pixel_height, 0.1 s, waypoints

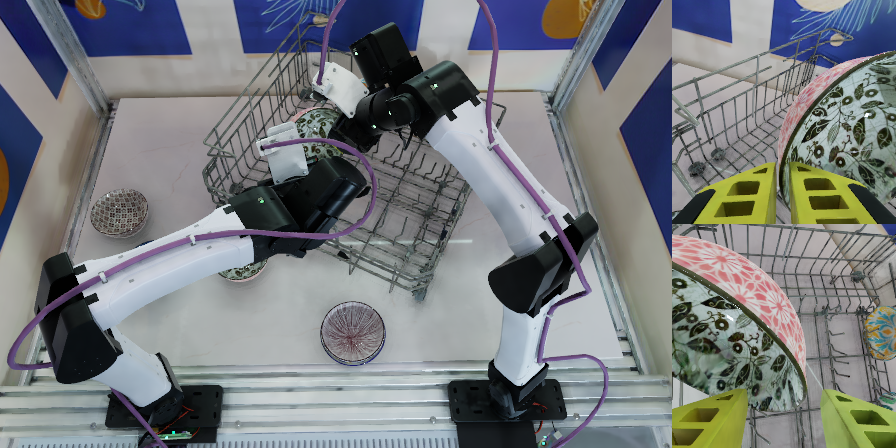R 9 611 556, -43 76 48, 52 -22 82, 38. L -82 627 500, -21 33 92, 95 -16 28, 4. Camera 938, -1 86 52, 100 1 0

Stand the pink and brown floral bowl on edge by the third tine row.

R339119333505502501501 L289160309500500500496
